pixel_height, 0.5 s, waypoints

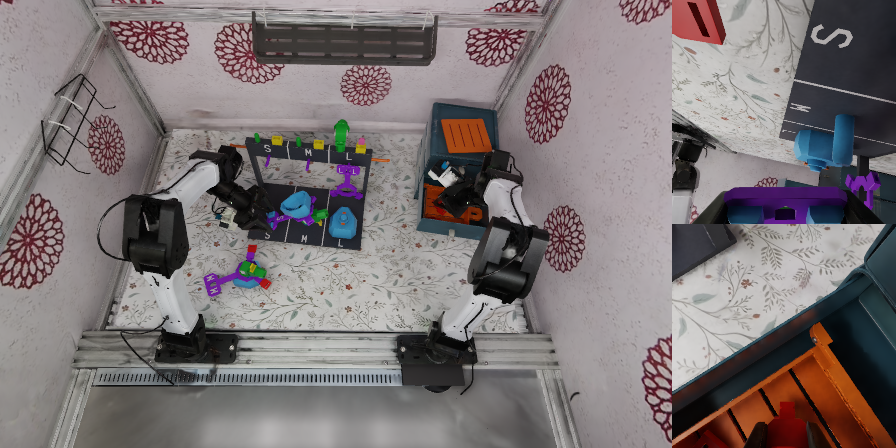R 311 849 540, -41 82 40, 68 -2 74, 23. L -170 855 475, 65 74 -17, 3 21 98, 63. Camera 972, 1 88 48, 100 -2 0

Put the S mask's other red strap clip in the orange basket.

R440200124500501499513 L269220117500500500459
